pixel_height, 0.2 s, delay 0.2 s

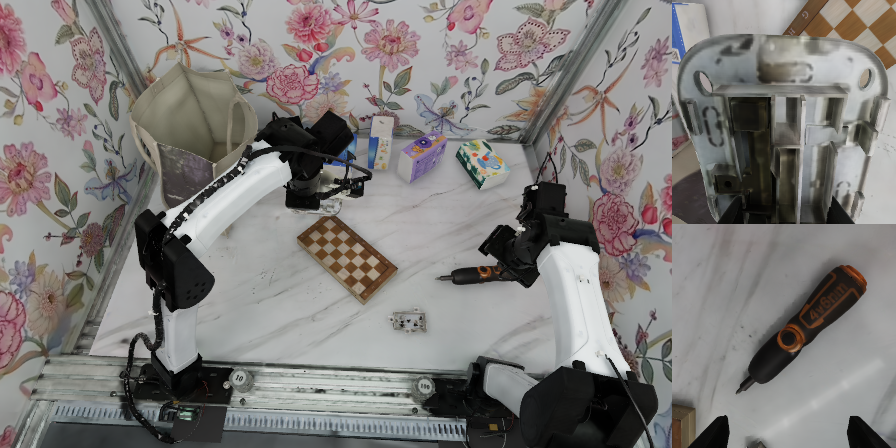R 347 700 375, 8 94 34, 74 17 -64, 68. L -64 641 504, -7 91 40, -7 40 -92, 43. Camera 859, 0 83 55, 100 0 0

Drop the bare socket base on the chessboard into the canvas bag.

R502261159500500500501 L260136329538429456457
